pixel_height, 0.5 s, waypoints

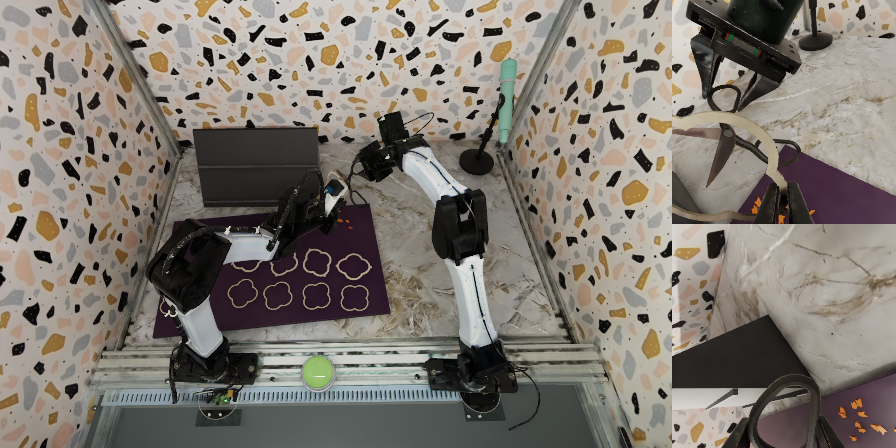R 54 788 743, -53 73 43, 47 68 -57, 39. L -2 771 595, 68 32 66, 64 18 -75, 5. Camera 928, -2 82 57, 100 2 0

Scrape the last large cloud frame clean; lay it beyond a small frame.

R379182121485493478461 L325212162478493514495
